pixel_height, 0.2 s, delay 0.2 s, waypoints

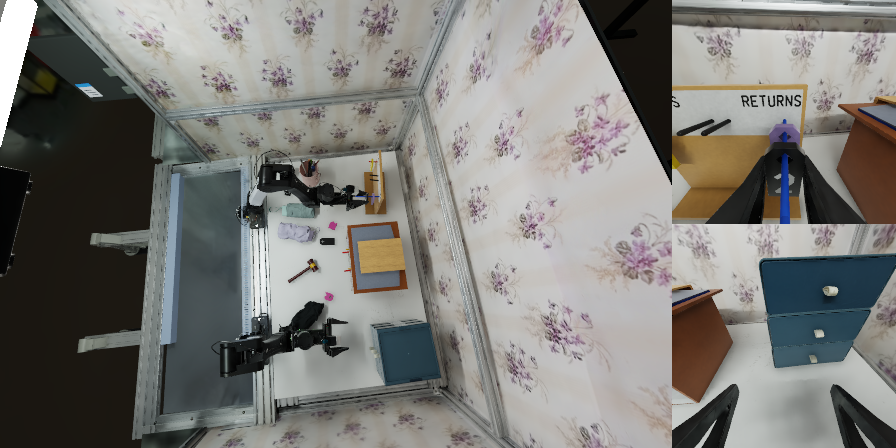R 32 1155 -140, 98 20 3, 2 3 -100, 89. L 128 1122 435, 100 0 1, 1 -1 -100, 34. Camera 1279, 0 96 27, 100 0 0

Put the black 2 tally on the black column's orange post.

R341327145 L361198160500500500489
